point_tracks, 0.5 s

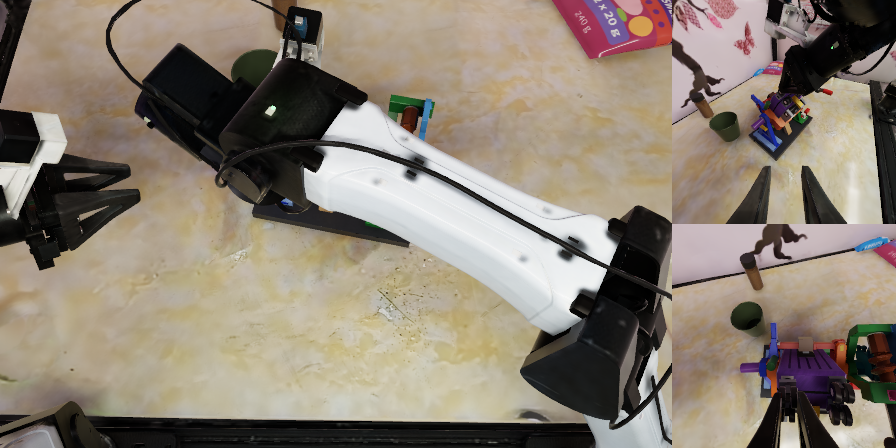R -39 -106 595, 10 -33 94, 98 19 -3, 16. L -212 -37 541, 85 -28 44, 45 81 -37, 28. Camera 712, -1 -41 -91
0: (277.6, 148.3, 0.482)
1: (283.0, 122.4, 0.595)
2: (315.9, 128.7, 0.594)
10: (-21.0, 219.6, 0.488)
11: (126.4, 205.5, 0.532)
12: (111.4, 167.2, 0.550)

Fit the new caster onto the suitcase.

0: (280.5, 149.6, 0.495)
1: (294.8, 128.1, 0.609)
2: (312.5, 131.4, 0.608)
10: (-21.0, 219.5, 0.488)
11: (126.4, 205.4, 0.532)
12: (111.5, 167.2, 0.549)
